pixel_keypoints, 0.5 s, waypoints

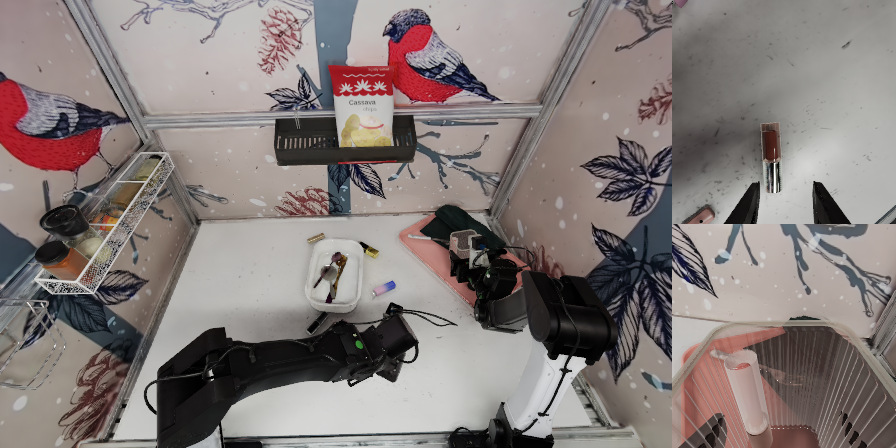R 390 86 900, -5 -57 82, 99 -15 -4, 68. L 122 312 705, 38 36 85, 84 26 -48, 33. Camera 817, -2 -70 -72

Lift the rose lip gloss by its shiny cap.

R644586542621542534643544534 L538724481561707501538690495
